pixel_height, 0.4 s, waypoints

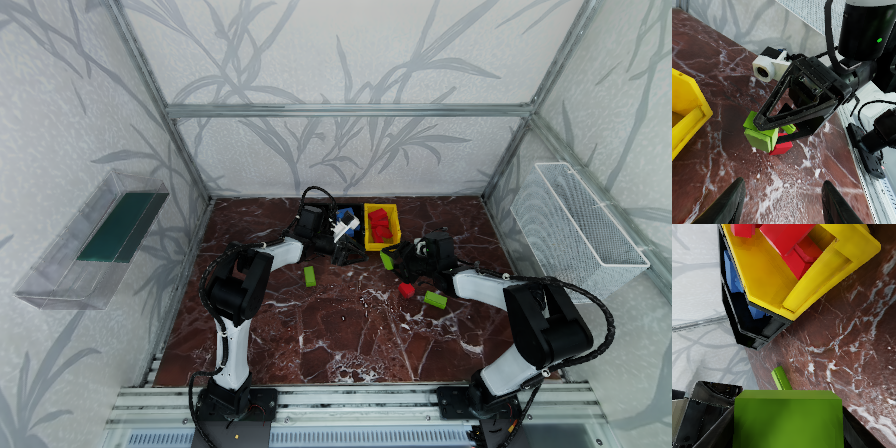R 166 776 497, -67 53 52, 37 85 -38, 63. L 76 735 491, 96 26 -9, 6 -51 -86, 53. Camera 884, 0 77 64, 100 0 0

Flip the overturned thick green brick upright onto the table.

R386257144484498548459 L364253152501503497501
